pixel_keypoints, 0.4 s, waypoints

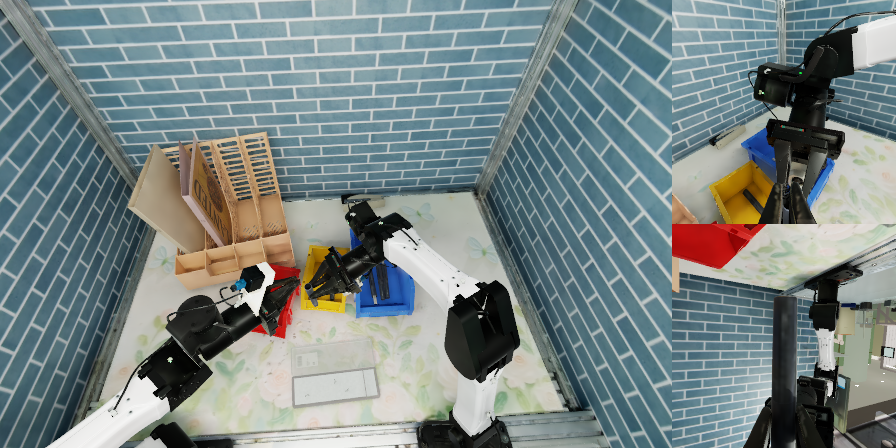R -49 144 725, -84 54 6, 44 73 -51, 14. L -84 115 651, 76 -48 45, 65 60 -47, 4. Camera 888, -2 -62 -79

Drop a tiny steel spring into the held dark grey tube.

R530555475478591453482603462 L403642493459584486454575481
